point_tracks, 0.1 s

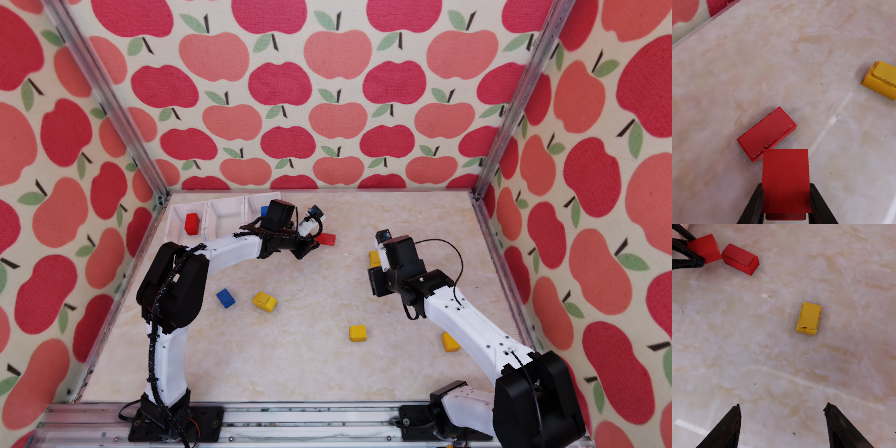R 120 130 855, -20 3 98, 95 -22 20, 58. L -69 52 1001, 56 9 82, 62 62 -49, 31. Camera 873, -1 -64 -77
0: (400.3, 280.5, 0.737)
1: (368.3, 277.9, 0.847)
2: (396.2, 270.2, 0.862)
10: (286.2, 239.1, 0.902)
11: (318.3, 246.5, 0.988)
12: (308.5, 235.8, 1.013)

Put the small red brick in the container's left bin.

0: (400.3, 280.4, 0.737)
1: (368.3, 277.8, 0.847)
2: (396.3, 270.1, 0.862)
10: (273.4, 232.7, 0.880)
11: (305.2, 234.2, 0.974)
12: (297.5, 227.3, 0.989)
